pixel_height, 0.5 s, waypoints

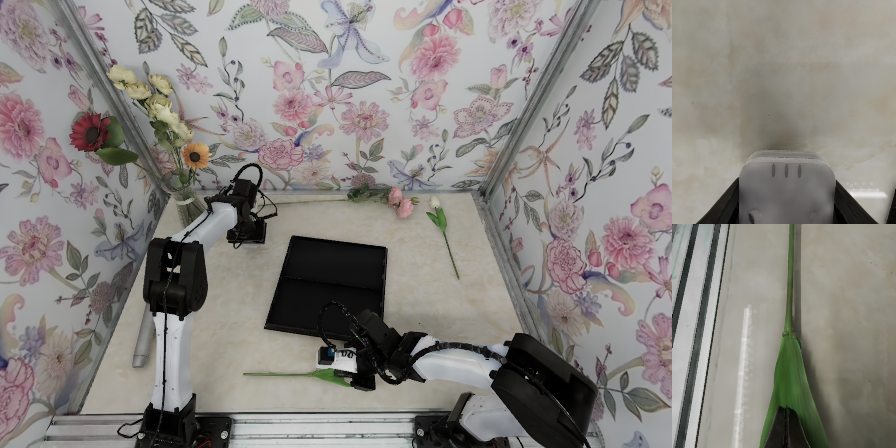R 11 848 227, -64 76 -4, -1 4 100, 1. L -255 835 615, -2 95 31, 100 3 0, 60. Camera 883, 0 78 63, 100 -1 0

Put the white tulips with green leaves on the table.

R337373020504501502499 L254243021502501499496
